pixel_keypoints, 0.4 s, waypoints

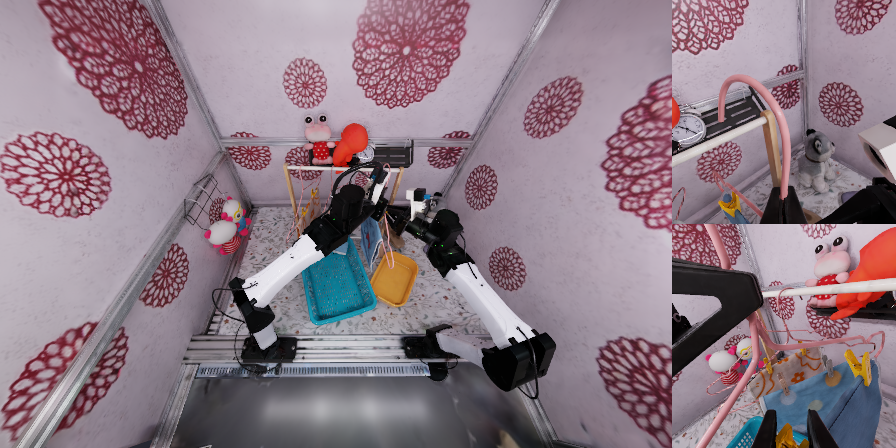R 165 -48 658, -76 -52 39, 62 -40 67, 19. L 144 -102 601, 66 -56 50, 74 58 -34, 4. Camera 891, 0 -63 -77

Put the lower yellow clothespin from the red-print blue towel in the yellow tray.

R597519481560496510564491499 L524481496549451498545447493
